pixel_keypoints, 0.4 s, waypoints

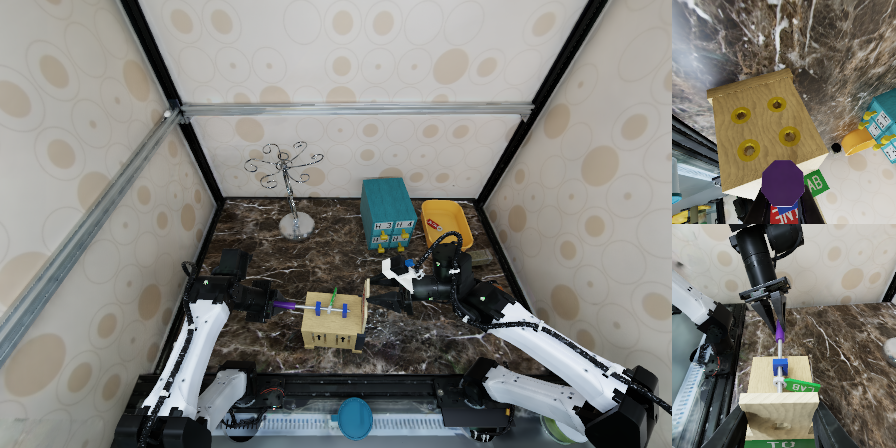R 85 157 655, -96 12 27, 9 -75 66, 44. L -144 217 746, 55 34 77, 9 -93 35, 17. Camera 883, 1 -65 -76

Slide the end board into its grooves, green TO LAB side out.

R588598508536607529536595485 L412611500448615496447626504
